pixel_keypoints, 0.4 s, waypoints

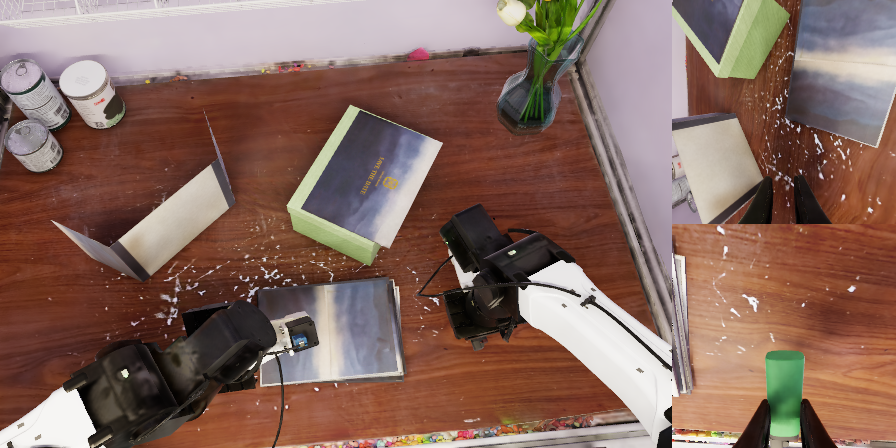R 203 141 815, 3 38 92, 97 -22 6, 23. L -121 130 722, 15 -17 97, 21 97 14, 18. Camera 874, -2 -43 -90

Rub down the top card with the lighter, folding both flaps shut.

R686625515654655514667650513 L335638454385612460373571463
